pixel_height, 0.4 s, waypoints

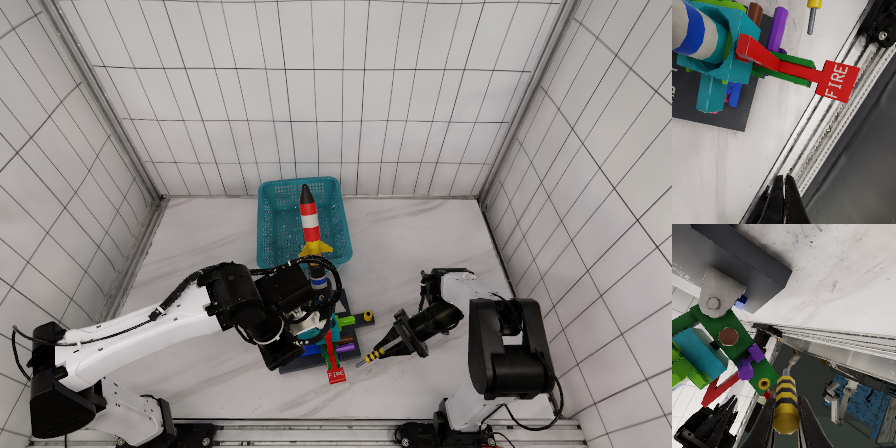R 104 775 286, -81 50 -31, 53 40 -74, 15. L -88 683 242, 24 97 -7, 48 -19 -86, 0. Camera 886, 0 76 65, 100 0 0

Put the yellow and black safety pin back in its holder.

R383352102519471475485 L290356203500500500500
